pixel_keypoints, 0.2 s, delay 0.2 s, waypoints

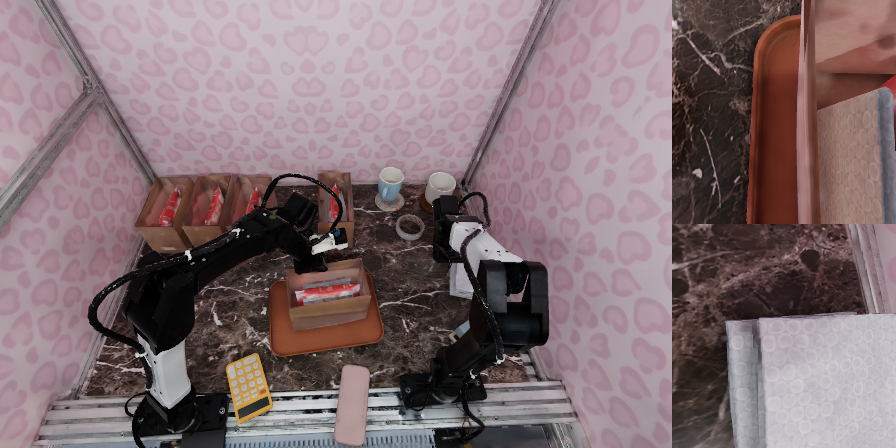R 345 91 913, 45 33 83, 88 -5 -46, 0. L -36 105 859, 49 45 74, 18 78 -60, 32. Camera 881, 1 -61 -79

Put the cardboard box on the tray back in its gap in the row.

R614530499617548500625548500 L459535509486570513484561494
